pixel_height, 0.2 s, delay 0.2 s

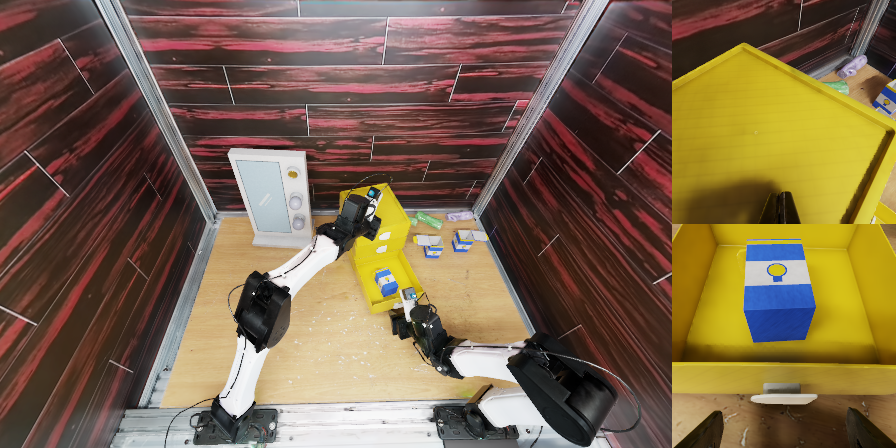R 217 837 368, -21 59 78, 96 -3 28, 71. L 124 650 595, 51 47 72, 82 0 -58, 0. Camera 882, 1 75 66, 100 -1 0

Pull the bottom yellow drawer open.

R405310082497499499501 L373217244496500503500
